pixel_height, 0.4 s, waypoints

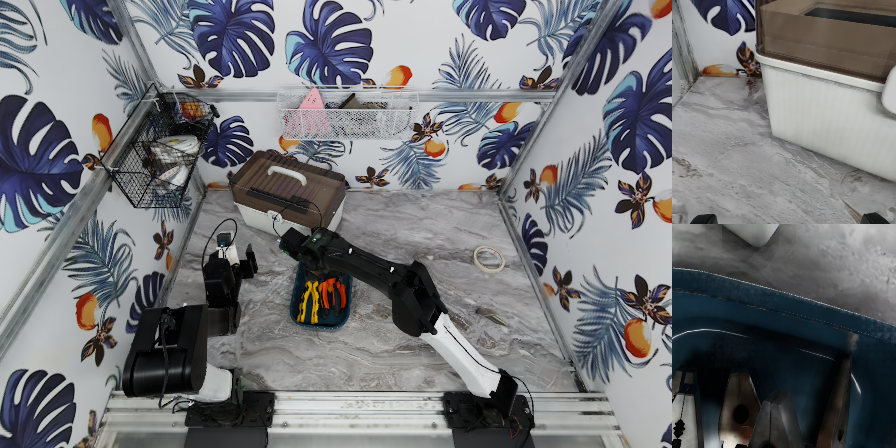R -22 829 489, 13 92 37, 98 -18 11, 24. L -275 749 514, -9 23 97, 100 0 9, 63. Camera 882, 0 78 63, 100 -1 0

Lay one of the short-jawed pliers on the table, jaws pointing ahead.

R322258126500504526476 L237249133500500500501
